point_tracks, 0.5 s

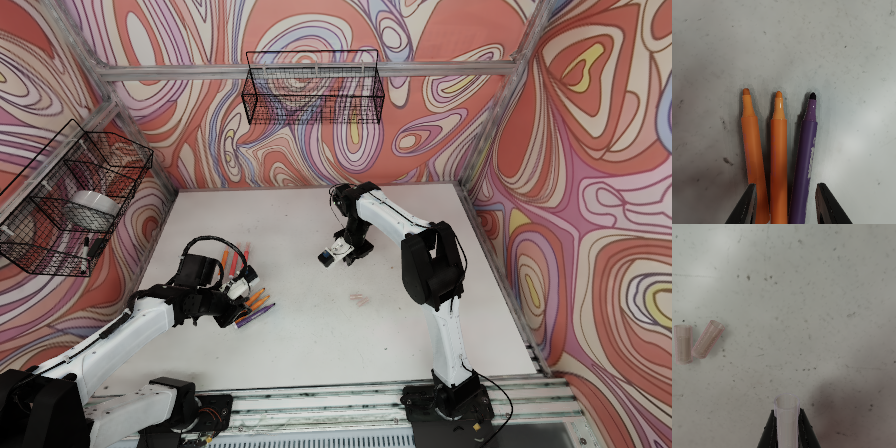R 37 109 834, -14 73 66, -65 -57 50, 13. L -251 221 768, 37 30 88, 67 56 -48, 35. Camera 792, -1 -63 -78
0: (356.0, 231.8, 0.754)
1: (352.4, 264.7, 0.825)
2: (344.7, 257.5, 0.842)
10: (209.5, 302.9, 0.663)
11: (248.7, 312.9, 0.754)
12: (238.2, 298.6, 0.781)

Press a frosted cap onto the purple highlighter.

0: (356.5, 231.1, 0.750)
1: (350.7, 262.3, 0.826)
2: (346.1, 257.9, 0.836)
10: (209.4, 302.9, 0.663)
11: (248.8, 313.1, 0.754)
12: (238.1, 298.6, 0.782)
